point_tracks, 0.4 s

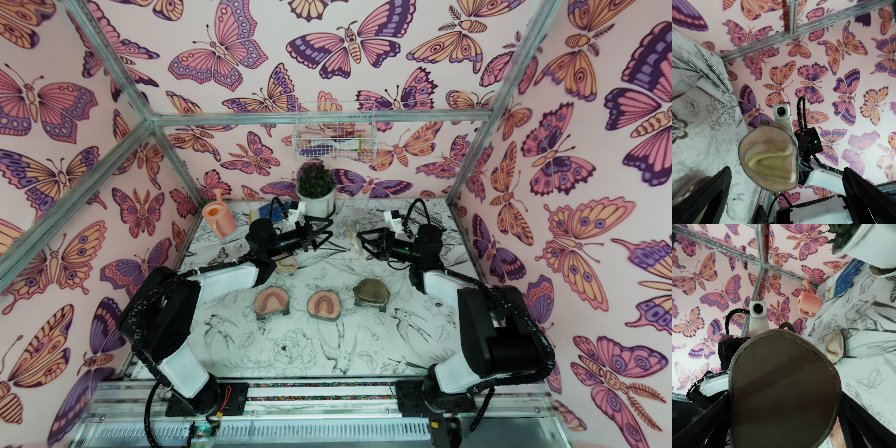R 79 47 710, -94 -24 25, 15 37 92, 86. L -20 13 694, 94 -30 15, 2 -38 -93, 95. Camera 798, -1 -64 -77
0: (403.2, 250.7, 0.680)
1: (361.6, 234.0, 0.661)
2: (363.4, 244.9, 0.758)
10: (289.0, 241.6, 0.677)
11: (328.9, 221.0, 0.641)
12: (329.0, 235.2, 0.748)

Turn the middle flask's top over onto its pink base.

0: (403.6, 250.8, 0.671)
1: (358.7, 251.5, 0.667)
2: (363.9, 250.9, 0.743)
10: (266.9, 246.2, 0.663)
11: (310.0, 229.5, 0.639)
12: (306.5, 237.0, 0.749)
